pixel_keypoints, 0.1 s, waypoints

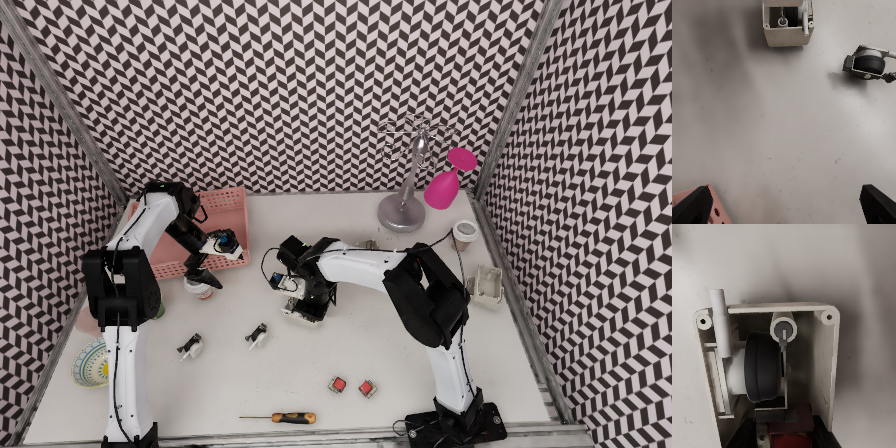R -53 214 914, -10 62 78, 35 -71 61, 34. L -266 113 922, 57 68 47, -36 71 -60, 88. Camera 874, 0 -65 -76

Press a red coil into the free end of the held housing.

R481591497473638501481615496 L357519500380596498405541503
